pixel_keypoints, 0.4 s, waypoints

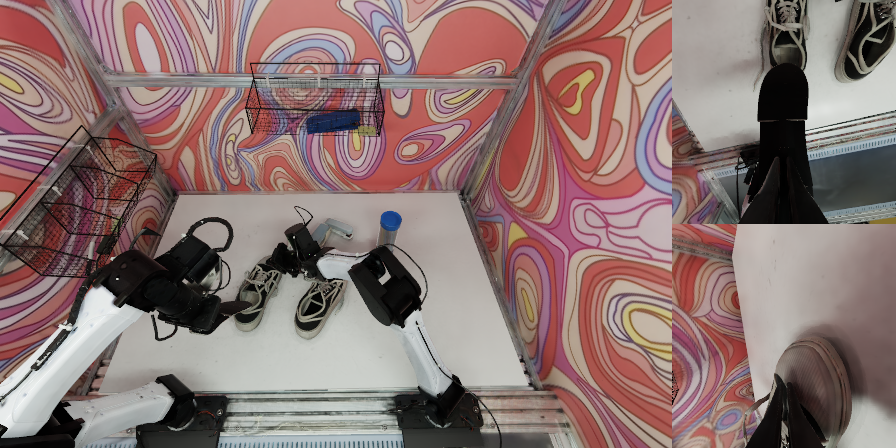R -206 120 963, -78 14 60, 56 59 59, 3. L -280 205 666, 3 52 86, 98 16 -13, 7. Camera 873, 0 -63 -78

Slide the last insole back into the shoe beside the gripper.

R464561514435565517441571515 L356593545381627532373625531
